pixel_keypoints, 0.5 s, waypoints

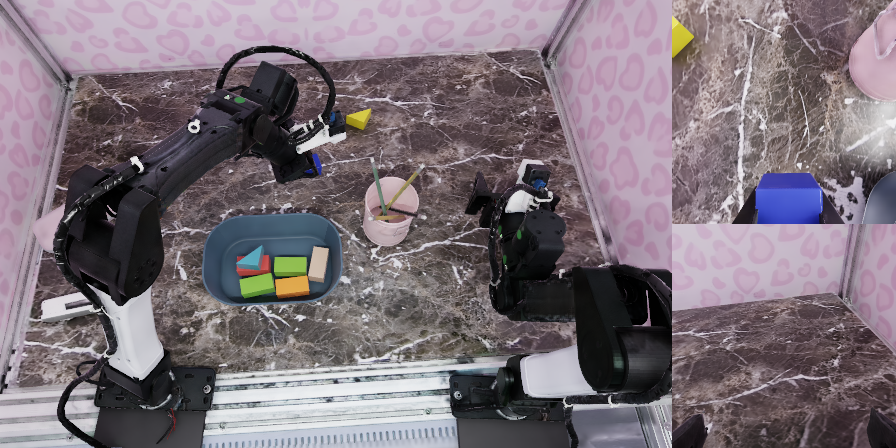R 313 -79 842, 7 -81 58, 100 9 1, 94. L -49 -109 863, 46 22 86, 31 87 -39, 30. Camera 851, 0 -40 -92

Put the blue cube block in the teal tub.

R679516500 L402511402446547420440521413
